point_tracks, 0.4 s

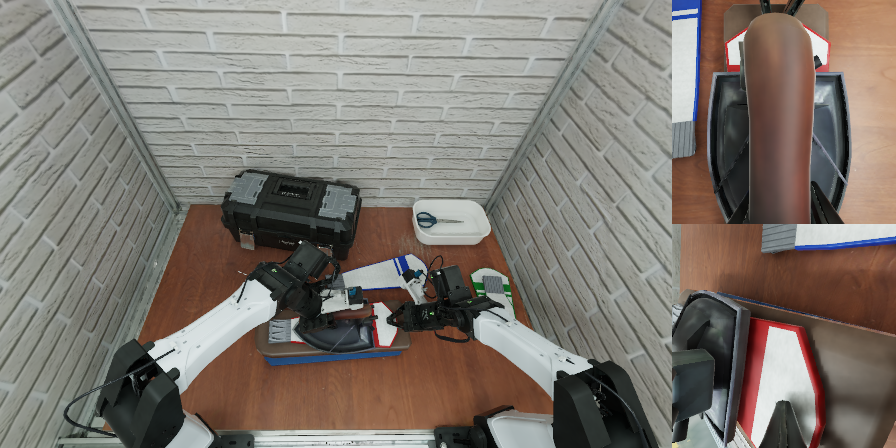R 143 246 793, -72 31 62, 69 24 69, 0. L -10 224 734, 47 53 71, 8 77 -63, 27. Camera 864, 2 -63 -78
0: (435.0, 314.3, 0.719)
1: (389.6, 320.2, 0.786)
2: (394.0, 320.3, 0.800)
10: (304.0, 300.6, 0.649)
11: (332.4, 328.3, 0.719)
12: (331.0, 309.1, 0.748)

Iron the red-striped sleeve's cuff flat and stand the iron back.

0: (434.3, 316.3, 0.722)
1: (390.1, 323.3, 0.791)
2: (394.7, 323.5, 0.804)
10: (276.4, 302.9, 0.653)
11: (304.3, 325.9, 0.733)
12: (304.1, 317.8, 0.746)
